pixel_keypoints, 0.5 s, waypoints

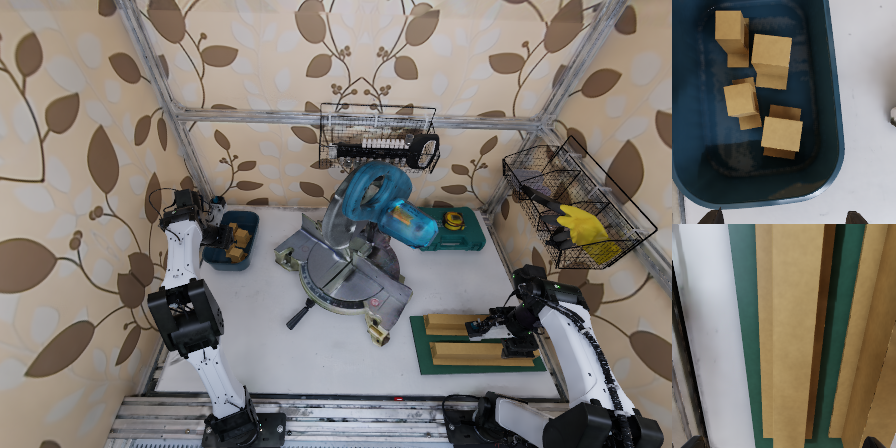R 426 301 759, -1 66 75, 0 -75 66, 74. L -354 48 914, 6 21 98, 99 12 -8, 57. Camera 909, 2 -65 -76

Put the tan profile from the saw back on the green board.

R688644488670699493658648487 L368512503400525502374521502
